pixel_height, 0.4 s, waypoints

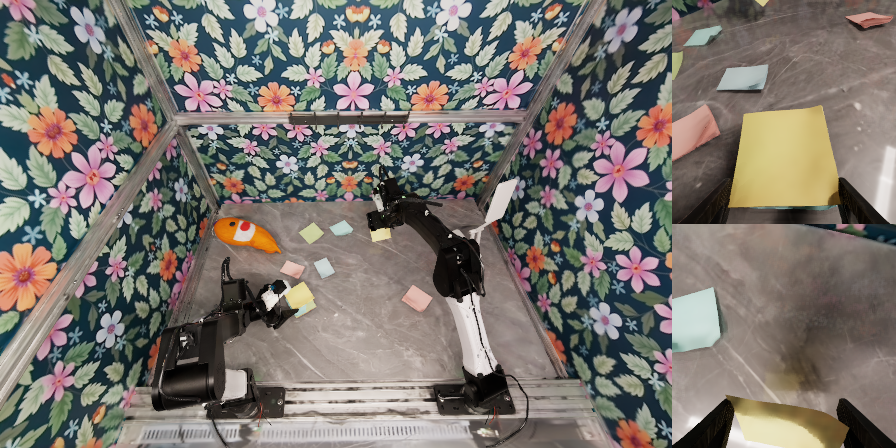R 158 808 677, -16 88 44, 96 3 28, 75. L -153 843 386, 73 49 47, 53 3 -85, 75. Camera 893, -1 77 64, 100 1 0

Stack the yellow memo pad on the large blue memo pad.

R377223070502492498497 L291303049497503496497
